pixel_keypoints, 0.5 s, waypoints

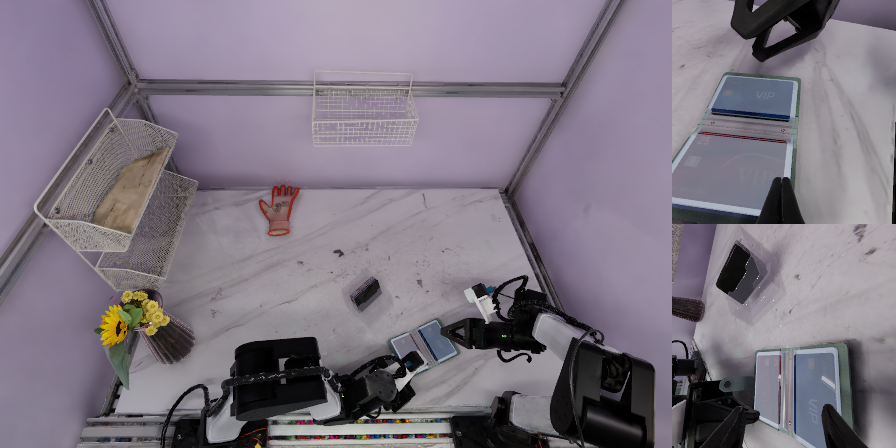R 280 262 848, -80 11 59, 60 24 76, 51. L 182 353 831, 77 -8 63, 51 67 -54, 0. Camera 889, 1 -63 -78

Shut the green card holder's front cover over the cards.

R666670500609665504618666497 L540749506576729508571717508
